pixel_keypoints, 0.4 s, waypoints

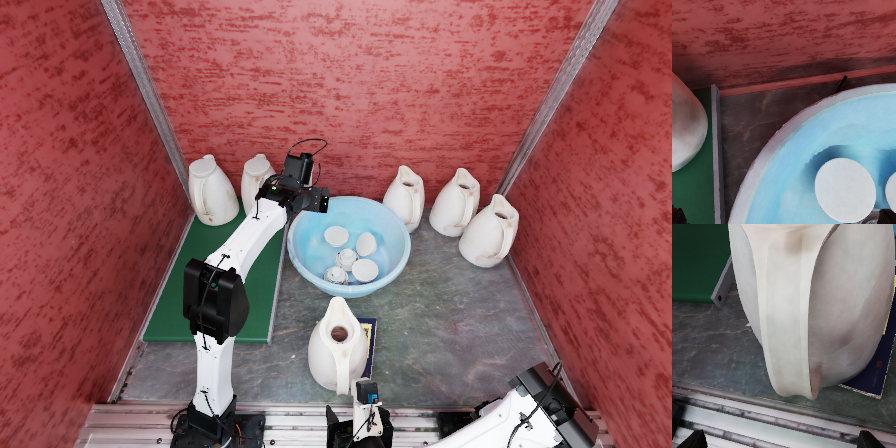R 22 363 610, -30 -19 93, 95 -1 31, 67. L -82 -80 901, 12 -12 99, 98 15 -10, 89. Camera 867, 3 -67 -74

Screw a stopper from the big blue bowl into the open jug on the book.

R536855500489783499532769502 L474479541500489537462479537
